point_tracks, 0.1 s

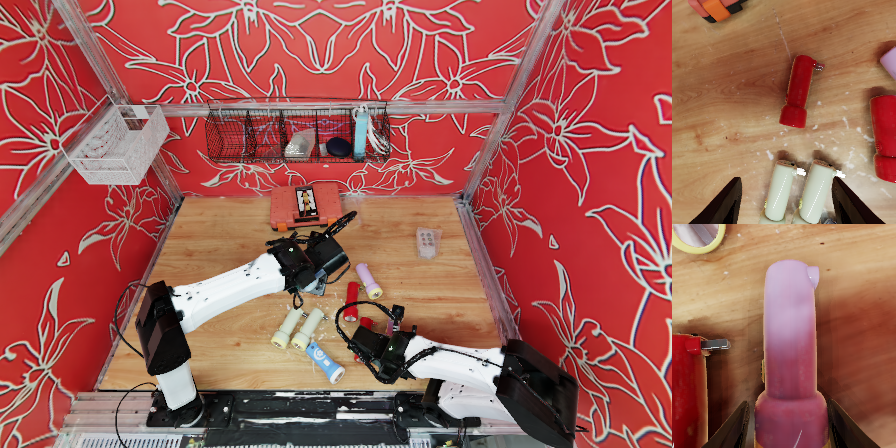R 149 334 838, 17 17 97, 96 19 -20, 58. L -82 144 814, -9 18 98, 97 25 5, 64. Camera 882, -1 -64 -77
0: (390.4, 355.6, 0.722)
1: (376.1, 341.0, 0.846)
2: (404.2, 348.6, 0.831)
10: (305.0, 277.4, 0.696)
11: (320.5, 281.6, 0.816)
12: (290.1, 274.0, 0.812)

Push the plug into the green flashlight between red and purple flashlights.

0: (389.4, 354.4, 0.718)
1: (374.4, 340.7, 0.842)
2: (402.9, 348.5, 0.827)
10: (287.0, 289.8, 0.677)
11: (309.4, 292.1, 0.793)
12: (278.5, 283.9, 0.796)
